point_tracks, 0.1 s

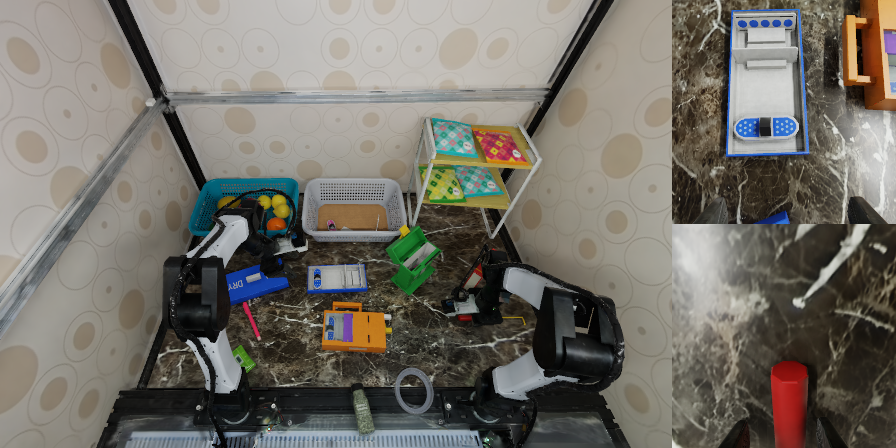R 408 277 884, -1 65 76, -1 -76 65, 39. L -125 119 869, 63 50 59, 1 76 -65, 65. Camera 875, 0 -64 -77
0: (490.0, 299.0, 0.793)
1: (477.0, 327.5, 0.865)
2: (470.8, 308.2, 0.904)
10: (260.7, 246.3, 0.798)
11: (291.8, 277.9, 0.841)
12: (294.2, 253.0, 0.897)

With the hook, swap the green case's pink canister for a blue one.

0: (489.9, 298.5, 0.795)
1: (476.7, 325.6, 0.870)
2: (471.0, 307.8, 0.905)
10: (260.7, 246.3, 0.798)
11: (291.8, 278.1, 0.841)
12: (294.2, 252.9, 0.897)
